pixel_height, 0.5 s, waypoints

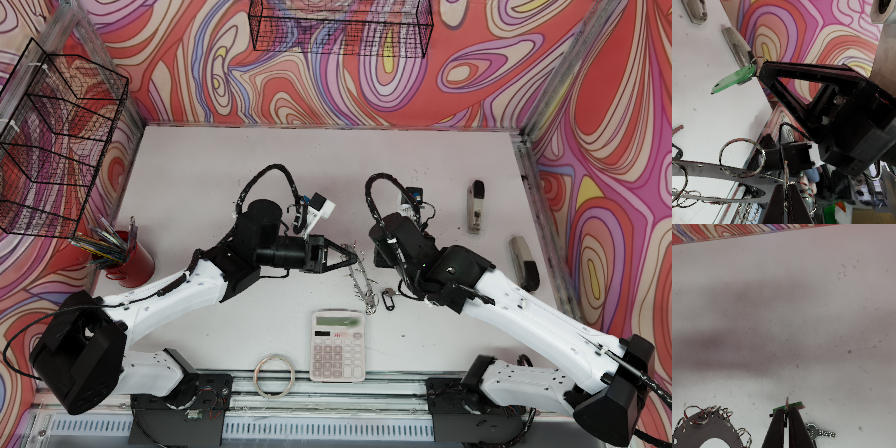R 122 711 385, -9 67 74, 99 14 0, 2. L 34 704 332, 98 21 0, 20 -91 -38, 2. Camera 932, 1 87 50, 100 -1 0

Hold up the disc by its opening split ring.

R393212181499494498498 L350258228502500500498
